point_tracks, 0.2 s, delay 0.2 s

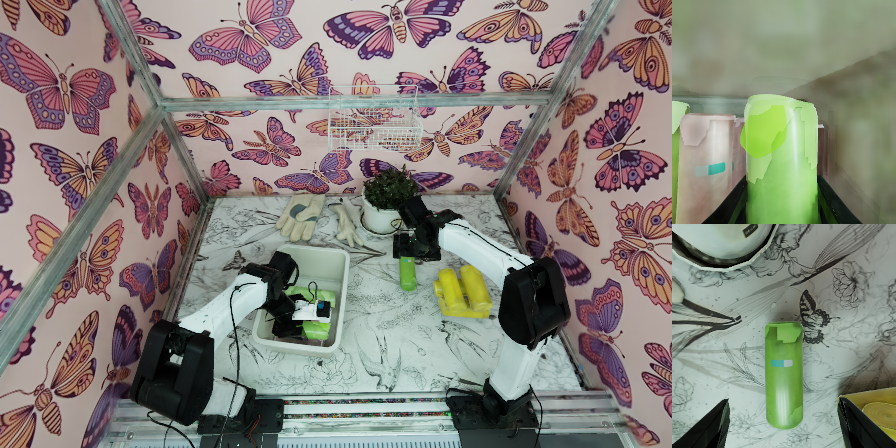R 228 88 923, 4 33 94, 100 5 -6, 76. L -81 279 814, 45 68 59, -11 69 -71, 44. Camera 883, -1 -63 -77
0: (420.9, 242.3, 0.810)
1: (395.9, 252.5, 0.926)
2: (428.4, 254.3, 0.920)
10: (280.1, 306.0, 0.744)
11: (303.0, 341.3, 0.791)
12: (307.4, 318.5, 0.837)

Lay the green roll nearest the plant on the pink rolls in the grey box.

0: (416.7, 256.3, 0.856)
1: (393.3, 264.5, 0.972)
2: (424.2, 266.3, 0.966)
10: (279.3, 305.6, 0.732)
11: (302.1, 343.6, 0.776)
12: (307.4, 316.4, 0.830)
